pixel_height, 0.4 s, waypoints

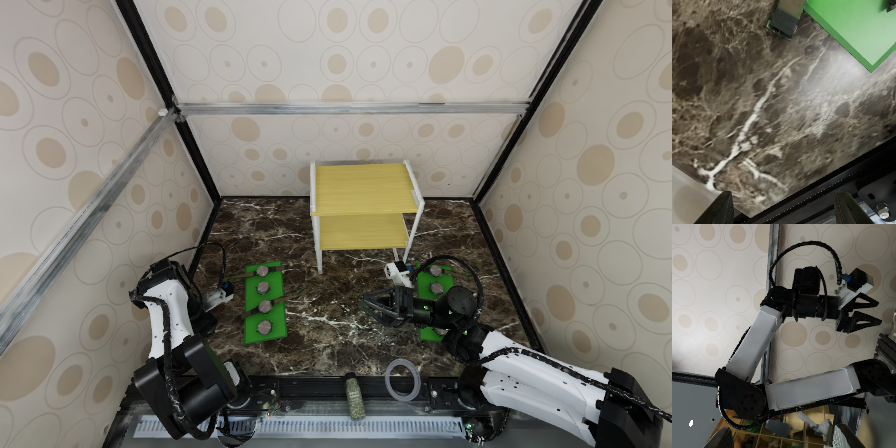R 73 585 258, -98 -12 13, -11 99 10, 53. L -356 763 265, 0 100 -1, 75 0 -66, 55. Camera 876, 1 77 64, 100 -1 0

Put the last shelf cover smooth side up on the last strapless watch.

R367302291500500500501 L204325120501498500501
